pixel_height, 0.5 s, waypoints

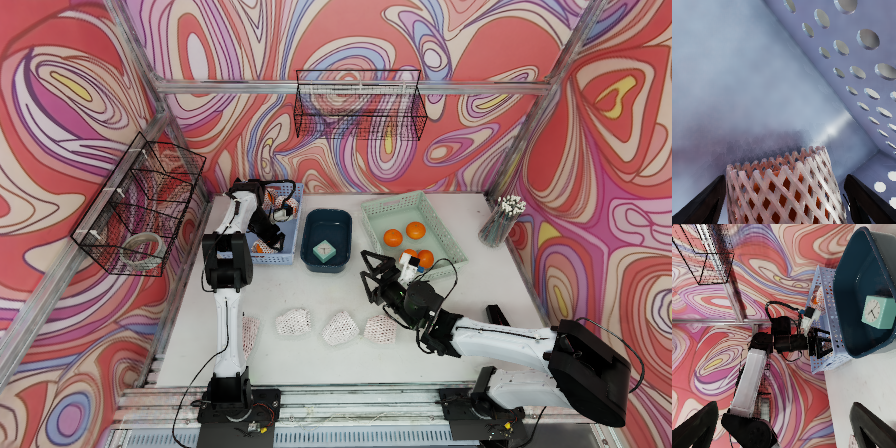R 73 664 407, -61 5 79, 2 100 -4, 90. L -222 845 613, 19 98 0, 69 -13 -71, 87. Camera 885, 0 77 63, 100 0 0

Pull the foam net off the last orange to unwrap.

R365265221500500500501 L272240049502500500501
